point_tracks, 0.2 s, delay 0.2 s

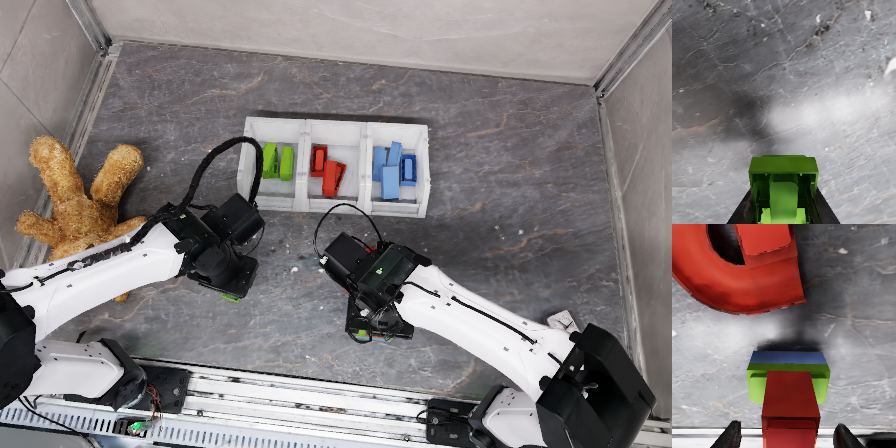R 69 166 800, 0 41 91, 99 11 -5, 56. L -179 104 848, 6 37 93, 94 29 -17, 30. Camera 878, 2 -39 -92
0: (383.5, 304.8, 0.691)
1: (354.3, 320.0, 0.802)
2: (399.5, 325.6, 0.799)
10: (216.4, 262.4, 0.737)
11: (248.9, 286.6, 0.844)
12: (223.3, 277.9, 0.853)

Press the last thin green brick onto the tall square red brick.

0: (420.5, 296.9, 0.631)
1: (344.3, 295.5, 0.711)
2: (391.5, 312.0, 0.750)
10: (174.9, 267.0, 0.676)
11: (245.1, 280.7, 0.759)
12: (232.3, 268.4, 0.782)
